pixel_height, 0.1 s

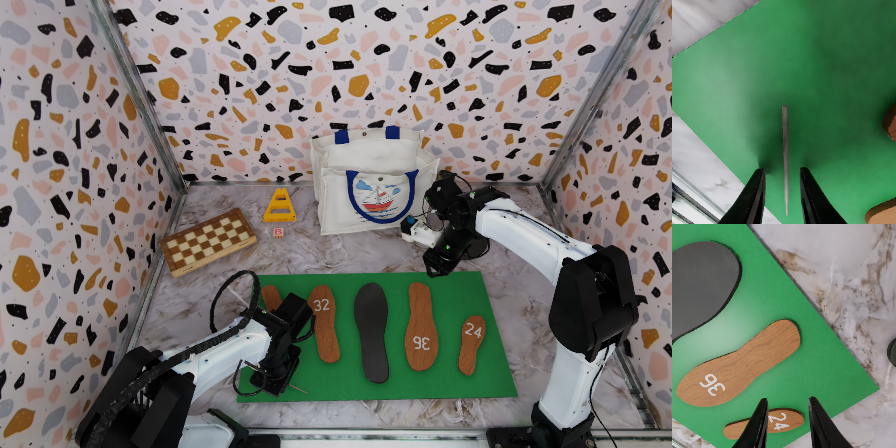R 225 758 494, -11 99 8, 65 1 76, 30. L -123 857 277, 0 100 -1, 40 1 91, 25. Camera 883, 0 77 64, 100 1 0

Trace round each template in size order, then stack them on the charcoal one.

R435269125500500500499 L282379015502500499499
